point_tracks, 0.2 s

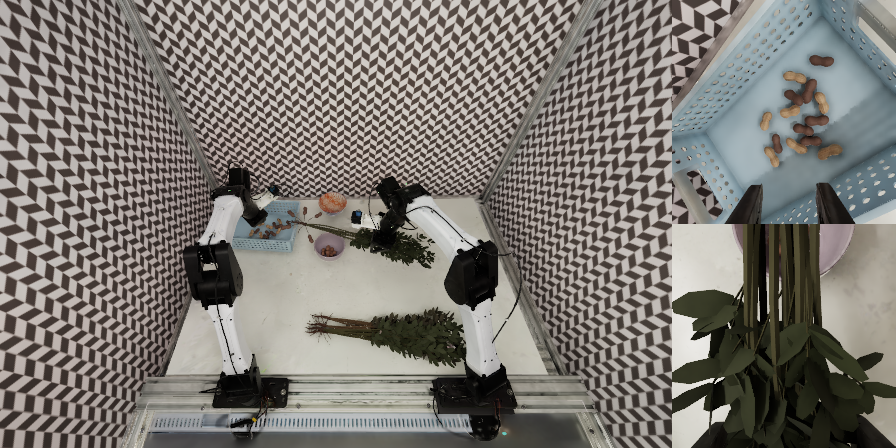R 128 57 909, -33 55 77, 20 -75 62, 72. L -276 -28 981, 5 19 98, 69 70 -17, 34. Camera 888, -2 -63 -78
0: (392.4, 221.0, 0.817)
1: (373.0, 252.6, 0.881)
2: (376.3, 230.5, 0.938)
10: (246.3, 207.7, 0.863)
11: (263.4, 221.3, 0.976)
12: (253.7, 210.8, 0.985)

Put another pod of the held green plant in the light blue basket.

0: (392.4, 221.0, 0.817)
1: (373.1, 252.1, 0.882)
2: (376.2, 231.0, 0.937)
10: (247.3, 204.3, 0.783)
11: (267.6, 221.3, 0.892)
12: (259.2, 208.3, 0.906)
